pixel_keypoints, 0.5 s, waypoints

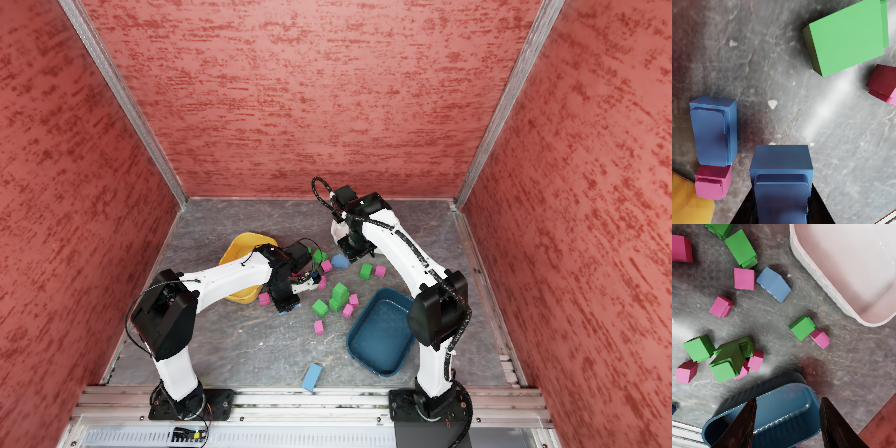R 64 83 838, 4 45 89, 83 -51 22, 46. L -148 239 878, 0 63 78, 49 68 -55, 31. Camera 906, 0 -63 -78

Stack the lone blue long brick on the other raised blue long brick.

R524517500514551501531535499 L444565539450599545449591526
